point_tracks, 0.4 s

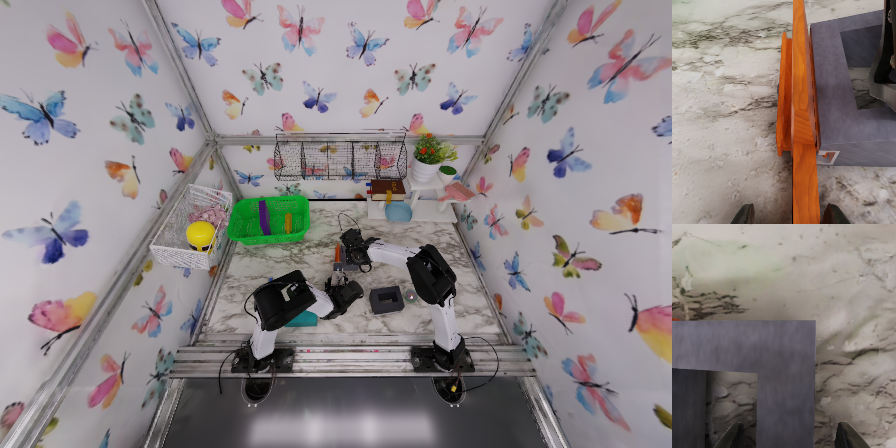R 90 153 991, -2 23 97, 100 0 2, 45. L 6 228 936, -3 -35 94, 100 -1 3, 37. Camera 888, 0 -64 -77
0: (359.3, 255.4, 0.875)
1: (348.8, 257.9, 0.991)
2: (363.3, 257.9, 0.992)
10: (338.6, 296.1, 0.824)
11: (344.2, 277.4, 0.937)
12: (330.8, 277.7, 0.935)

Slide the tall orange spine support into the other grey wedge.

0: (358.9, 255.3, 0.876)
1: (348.4, 257.7, 0.992)
2: (363.1, 257.7, 0.994)
10: (339.3, 296.4, 0.823)
11: (345.4, 277.8, 0.935)
12: (331.8, 277.8, 0.935)
